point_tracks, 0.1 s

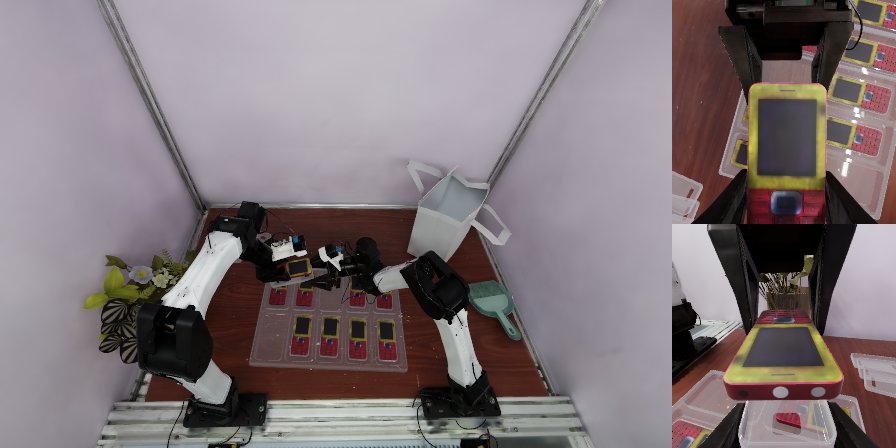R -84 148 862, -98 15 -15, -22 -74 64, 54. L -143 128 815, 47 47 74, 21 76 -62, 52. Camera 903, 3 -65 -76
0: (346.9, 266.5, 0.880)
1: (309.8, 284.4, 0.838)
2: (306.0, 263.3, 0.886)
10: (256.5, 252.4, 0.726)
11: (286.6, 280.6, 0.793)
12: (284.0, 258.9, 0.837)

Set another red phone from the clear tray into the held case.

0: (346.9, 266.5, 0.881)
1: (308.6, 278.2, 0.851)
2: (306.9, 268.8, 0.872)
10: (257.4, 252.7, 0.729)
11: (286.2, 274.6, 0.809)
12: (285.0, 265.3, 0.828)
